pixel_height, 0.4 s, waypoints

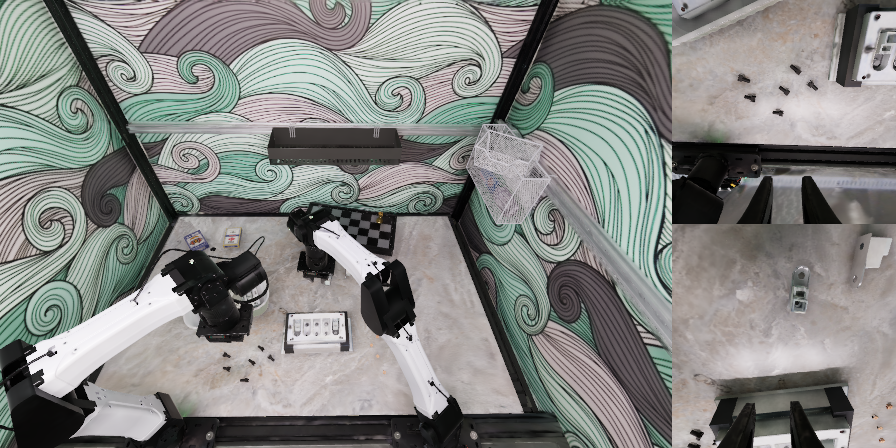R -47 749 495, -1 100 3, 100 2 -9, 24. L -218 654 278, 0 100 1, 100 0 4, 21. Camera 854, 1 72 69, 100 -1 0

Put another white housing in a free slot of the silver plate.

R327275059496504499501 L236337200500500500499
